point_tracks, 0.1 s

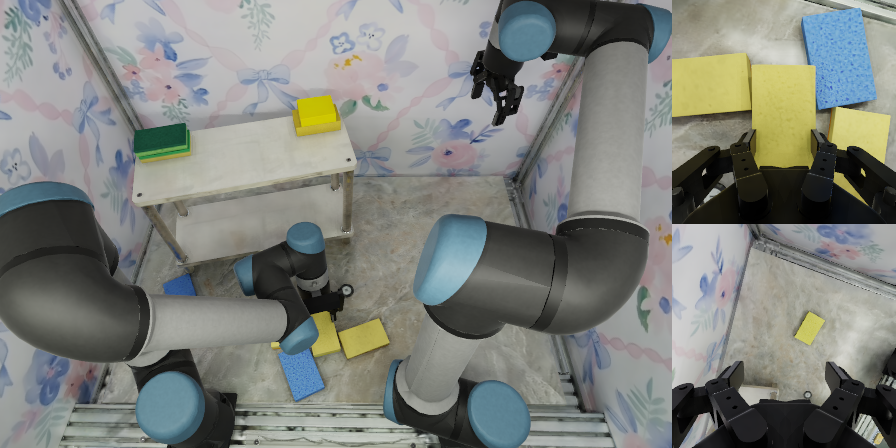R 321 -246 872, 3 56 83, 29 78 -55, 85. L -41 244 1034, 8 76 65, -97 21 -13, 54. Camera 1034, -2 -57 -82
0: (504.0, 58.0, 0.773)
1: (474.6, 93.6, 0.901)
2: (498.9, 124.5, 0.844)
10: (314.4, 289.3, 0.956)
11: (305.3, 323.8, 1.029)
12: (333.9, 316.9, 1.039)

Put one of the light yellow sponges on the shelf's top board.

0: (504.0, 58.0, 0.773)
1: (474.5, 93.6, 0.901)
2: (498.9, 124.6, 0.844)
10: (315.2, 269.6, 0.937)
11: (310.9, 306.6, 1.009)
12: (334.0, 297.0, 1.023)
